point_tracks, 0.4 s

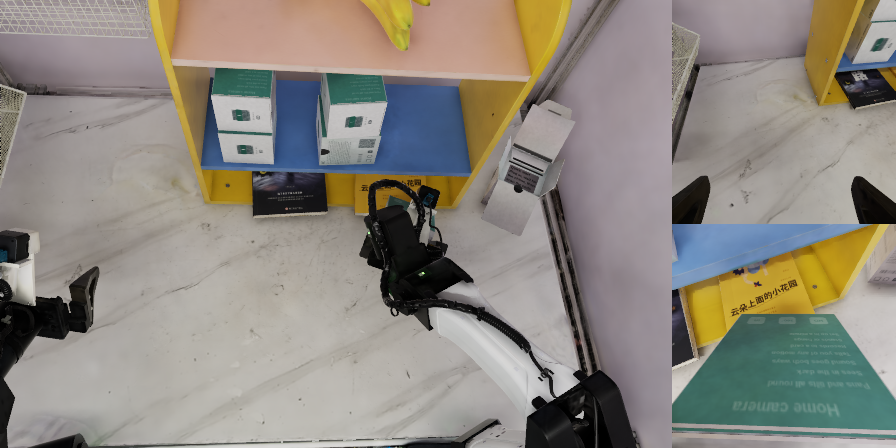R 114 27 911, 9 -28 95, 94 33 1, 81. L -381 63 721, 8 -58 81, 99 15 2, 94. Camera 950, 8 -42 -90
0: (404.3, 264.4, 0.797)
1: (374.6, 229.7, 0.911)
2: (429.9, 249.3, 0.911)
10: (4.3, 336.4, 0.624)
11: (97.5, 276.4, 0.722)
12: (14.2, 263.7, 0.720)

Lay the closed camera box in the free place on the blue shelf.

0: (424.9, 258.9, 0.779)
1: (394.1, 206.7, 0.873)
2: (445.9, 217.2, 0.878)
10: (4.5, 336.5, 0.624)
11: (97.7, 276.4, 0.722)
12: (14.1, 263.6, 0.720)
